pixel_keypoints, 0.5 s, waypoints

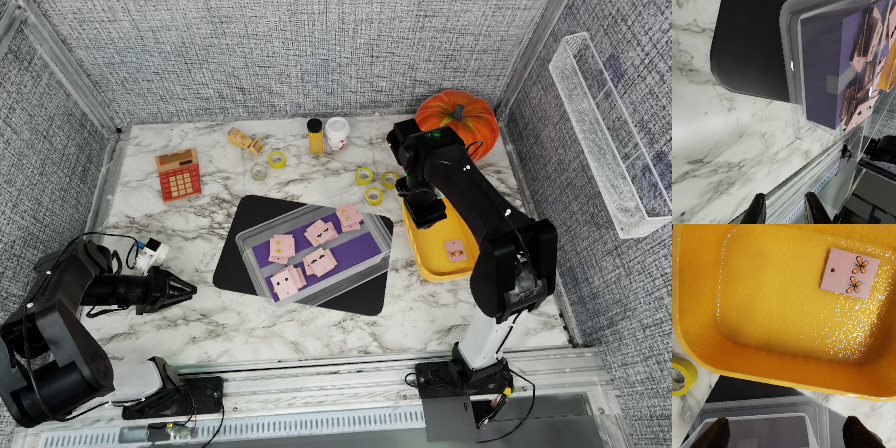R 185 -26 862, 17 40 90, 35 83 -43, 64. L -311 144 816, 75 16 65, 62 -50 -60, 24. Camera 889, 0 -48 -88

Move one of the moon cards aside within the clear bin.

R527431521523454516539493519 L291598500359595498348609502
